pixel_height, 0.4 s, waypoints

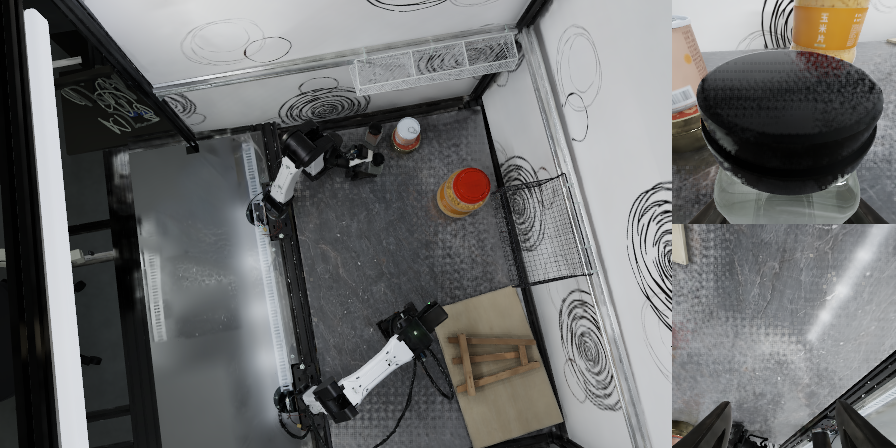R 174 1365 -59, -12 98 18, -85 -1 -52, 69. L 131 1512 441, 96 26 -10, -10 -1 -100, 68. Camera 1537, 0 99 16, 100 0 0

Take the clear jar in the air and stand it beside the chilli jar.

R395318172500500500501 L367164044499499501501
